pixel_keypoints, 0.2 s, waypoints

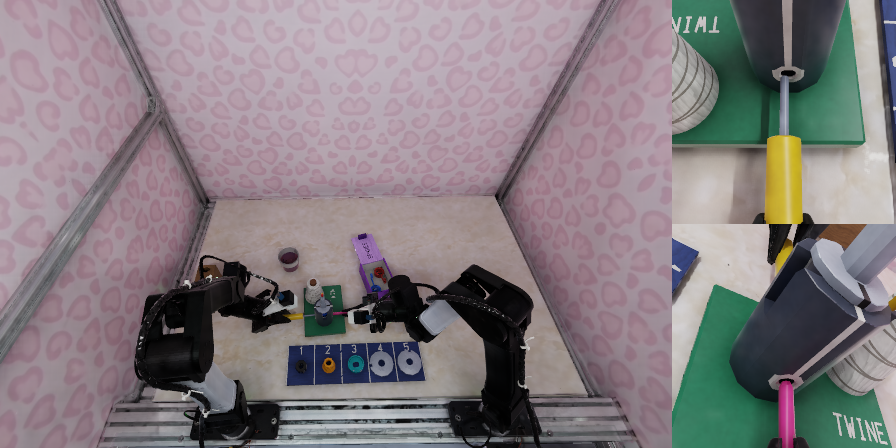R 31 253 887, -92 14 36, -8 -98 16, 6. L -141 264 879, 71 39 59, 9 78 -62, 16. Camera 884, -1 -64 -77

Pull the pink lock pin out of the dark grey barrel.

R564629432520636438519626437 L396600465428629484429619474
